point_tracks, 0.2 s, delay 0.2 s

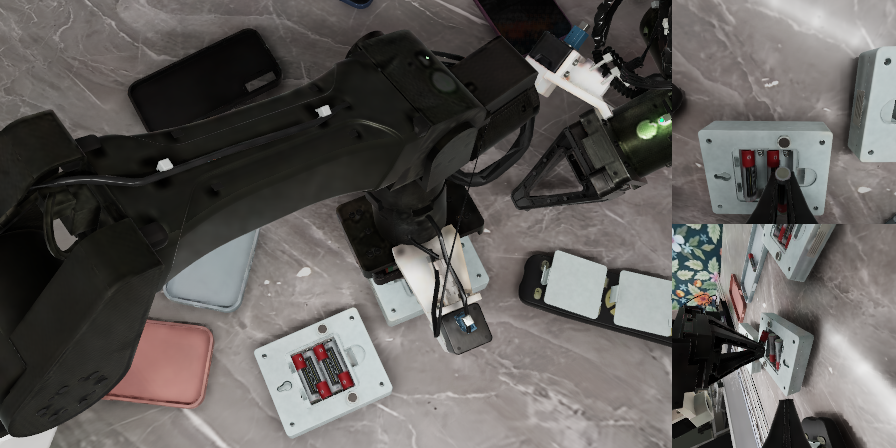R 168 -25 700, -79 44 43, 47 -2 88, 0. L 67 36 705, 11 49 86, -93 37 -9, 9. Camera 723, -3 -35 -94
0: (660.0, 127.7, 0.649)
1: (524.9, 195.3, 0.692)
2: (530.8, 195.7, 0.709)
10: (407.6, 194.0, 0.601)
11: (396.8, 271.6, 0.703)
12: (427.4, 259.3, 0.706)

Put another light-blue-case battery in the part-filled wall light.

0: (659.8, 127.6, 0.649)
1: (524.7, 195.2, 0.692)
2: (530.6, 195.6, 0.709)
10: (405.5, 199.0, 0.606)
11: (396.9, 274.7, 0.708)
12: (421.0, 265.1, 0.710)
